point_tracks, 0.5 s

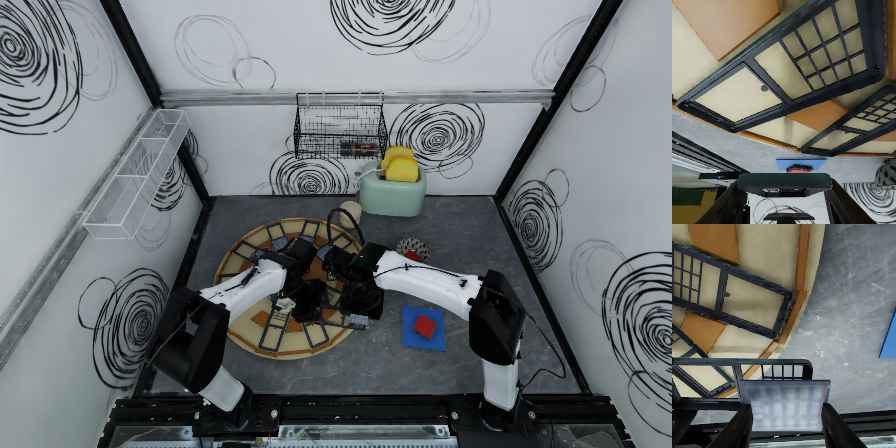R 61 235 810, -2 64 76, 99 14 -9, 51. L -35 239 836, 47 63 62, 16 -75 64, 54. Camera 885, 0 -64 -77
0: (363.4, 292.0, 0.718)
1: (346.0, 311.6, 0.813)
2: (372.8, 316.0, 0.807)
10: (298.8, 290.6, 0.762)
11: (325.6, 300.1, 0.859)
12: (320.5, 325.6, 0.812)

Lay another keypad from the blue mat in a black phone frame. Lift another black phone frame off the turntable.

0: (358.8, 292.5, 0.721)
1: (344.0, 312.1, 0.816)
2: (369.0, 316.2, 0.809)
10: (298.7, 290.8, 0.761)
11: (325.2, 302.0, 0.856)
12: (320.9, 323.7, 0.816)
